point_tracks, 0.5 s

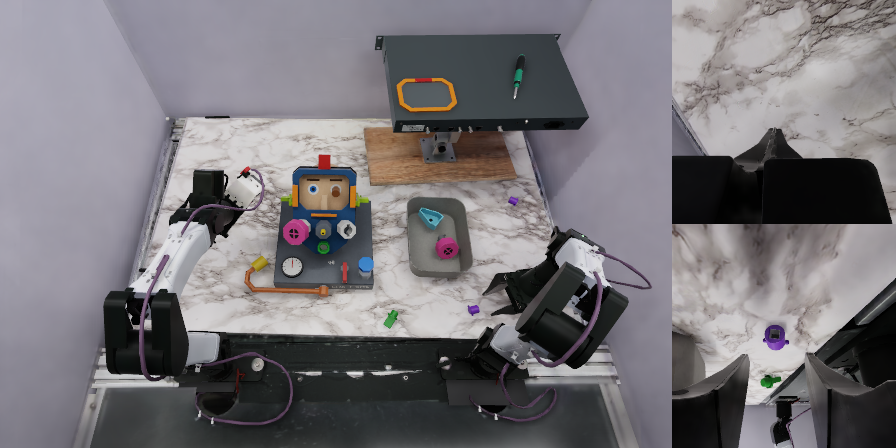R 383 187 935, -25 53 81, 22 84 -49, 45. L -280 -14 976, 2 -16 99, 76 64 9, 0. Camera 956, 1 -49 -87
0: (528.1, 281.1, 0.838)
1: (490.1, 289.3, 0.951)
2: (501.5, 315.0, 0.919)
10: (207.2, 226.5, 0.858)
11: (227.1, 221.2, 0.977)
12: (220.8, 216.0, 0.975)

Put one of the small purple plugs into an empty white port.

0: (519.4, 283.0, 0.854)
1: (483.1, 290.8, 0.967)
2: (494.1, 315.7, 0.936)
10: (207.3, 226.5, 0.858)
11: (227.1, 221.2, 0.977)
12: (220.9, 216.0, 0.976)
